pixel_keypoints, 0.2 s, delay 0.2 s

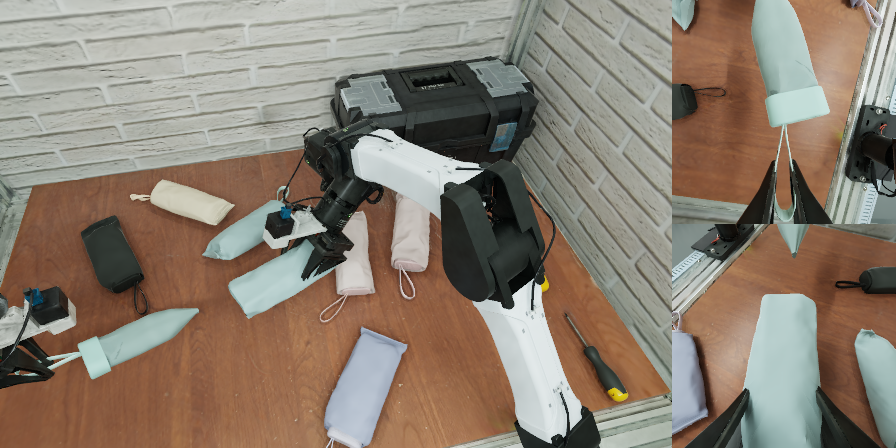R -65 69 711, -55 79 27, -61 -60 52, 55. L -380 185 547, 37 50 79, 43 66 -62, 15. Camera 701, 0 -63 -78

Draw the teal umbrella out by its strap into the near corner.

R501476500467572515455551486 L121675500206724509206704492
